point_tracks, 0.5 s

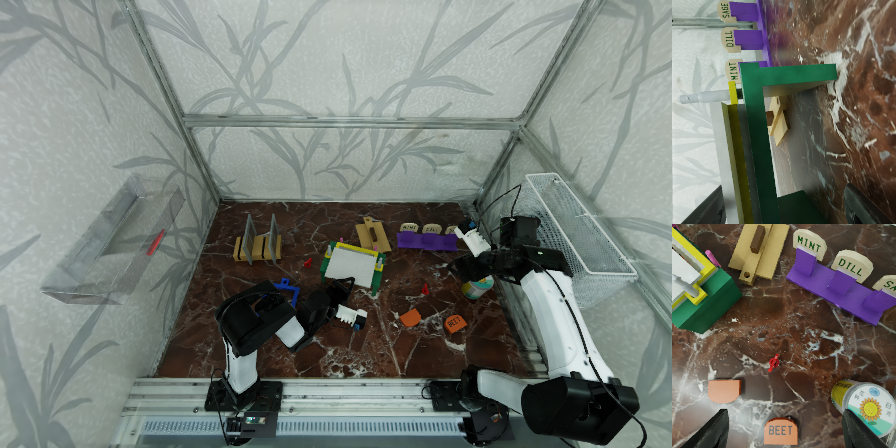R 351 108 765, -26 13 96, 90 -33 29, 72. L 41 211 891, 61 -37 70, -20 78 59, 75. Camera 886, 1 -64 -77
0: (496.6, 262.8, 0.650)
1: (448.6, 268.9, 0.751)
2: (473.7, 256.5, 0.778)
10: (324.8, 310.2, 0.807)
11: (345.2, 297.6, 0.919)
12: (351.9, 279.0, 0.862)

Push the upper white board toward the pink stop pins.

0: (496.6, 262.6, 0.650)
1: (448.6, 268.8, 0.751)
2: (473.7, 256.4, 0.778)
10: (331.4, 308.9, 0.809)
11: (345.3, 292.2, 0.928)
12: (350.2, 272.8, 0.873)
